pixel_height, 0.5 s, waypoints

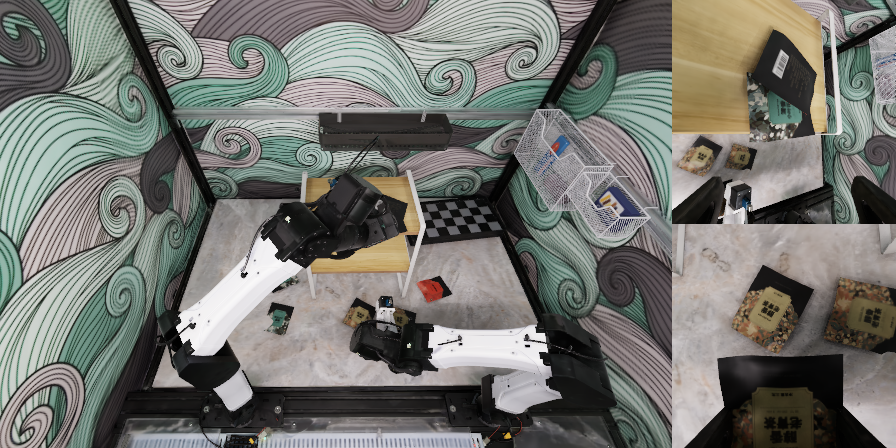R 104 805 283, -15 85 50, 99 17 1, 67. L 79 497 400, 49 66 57, 80 -60 1, 92. Camera 890, 0 76 64, 100 0 0

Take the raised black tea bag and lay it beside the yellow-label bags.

R375349030477500481495 L378200406539506533501
